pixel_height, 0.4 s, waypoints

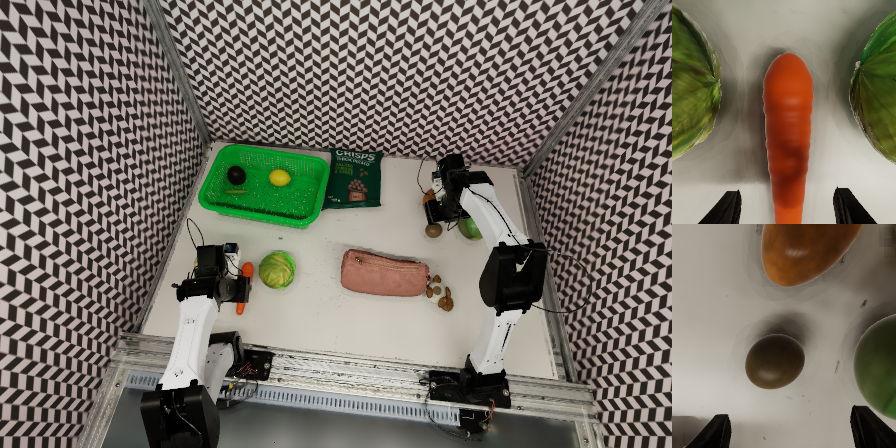R 327 871 537, 9 97 22, 98 -12 15, 67. L -251 919 338, 7 92 38, 100 -5 -6, 53. Camera 978, 2 86 51, 100 -2 0

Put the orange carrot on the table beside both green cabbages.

R442218107499500500501 L230281139497502499501
